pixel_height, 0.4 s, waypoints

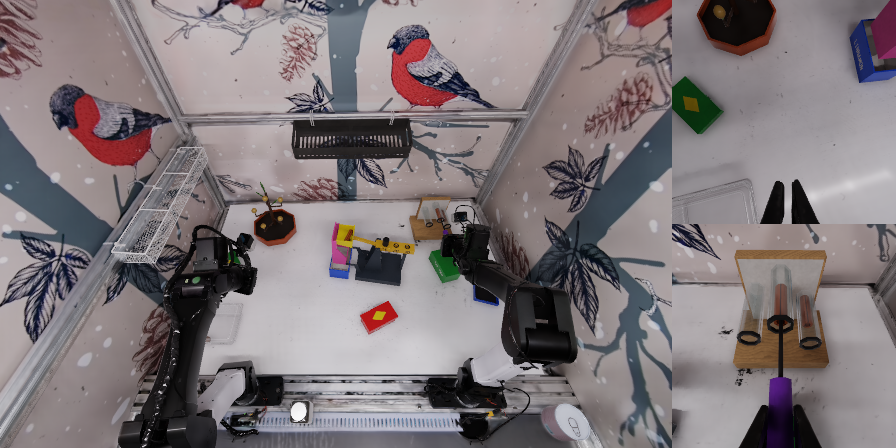R 372 768 565, -1 53 84, 100 0 1, 15. L -256 682 378, 15 82 55, 96 -1 -26, 4. Camera 899, -2 77 64, 100 2 0

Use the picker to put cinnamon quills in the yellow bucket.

R449241127500500501485 L251276217500500500500
